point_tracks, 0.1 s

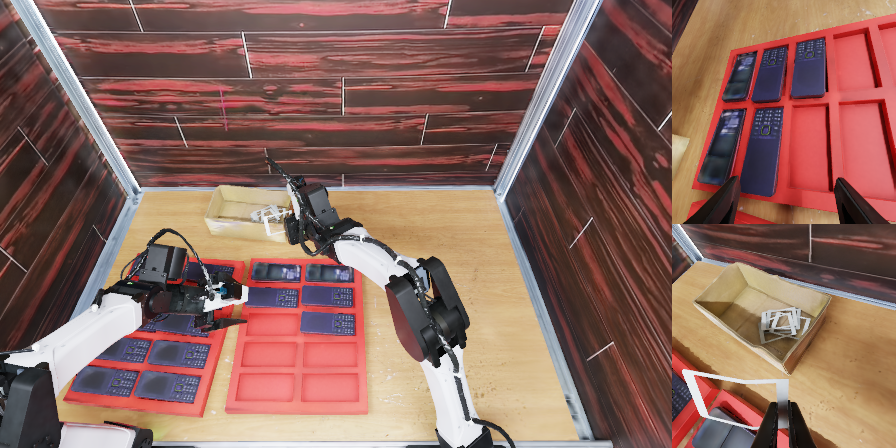R -104 -6 951, -47 -13 87, 87 -26 43, 6. L -207 176 833, 75 21 63, 6 92 -39, 65. Camera 879, -1 -63 -77
0: (314.6, 228.4, 0.846)
1: (289.5, 223.1, 0.945)
2: (298.9, 220.4, 0.956)
10: (185.9, 300.0, 0.757)
11: (240.1, 324.8, 0.817)
12: (241.3, 285.6, 0.850)

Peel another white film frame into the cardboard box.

0: (298.1, 202.6, 0.875)
1: (272.4, 184.1, 0.957)
2: (279.6, 181.1, 0.964)
10: (185.8, 300.1, 0.757)
11: (240.1, 324.7, 0.817)
12: (241.3, 285.9, 0.849)
